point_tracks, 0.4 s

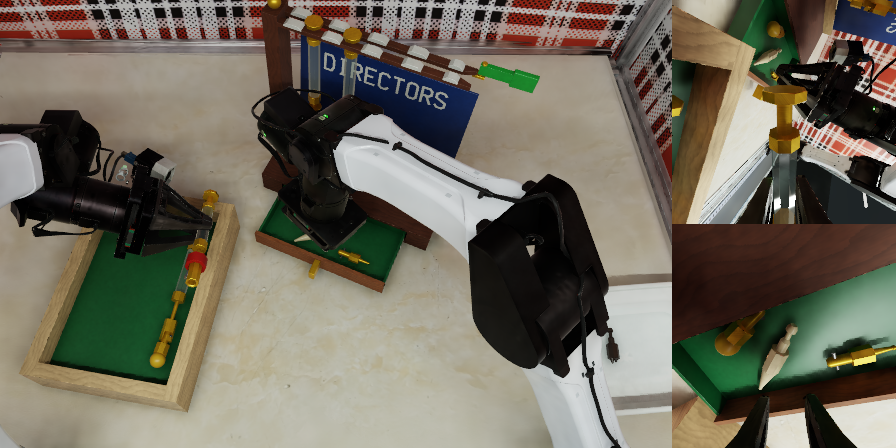R -27 14 787, -11 44 89, 71 67 -24, 24. L -171 5 700, 91 23 36, 41 -69 -59, 14. Camera 755, 3 -47 -88
0: (324.6, 191.6, 0.680)
1: (305.7, 223.2, 0.793)
2: (327.8, 244.4, 0.782)
10: (97.5, 204.6, 0.658)
11: (202.8, 218.7, 0.690)
12: (195.6, 237.3, 0.710)

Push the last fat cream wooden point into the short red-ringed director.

0: (322.2, 181.7, 0.681)
1: (313.4, 209.2, 0.798)
2: (325.1, 235.4, 0.783)
10: (97.5, 204.8, 0.658)
11: (201.3, 222.6, 0.694)
12: (197.0, 233.6, 0.706)
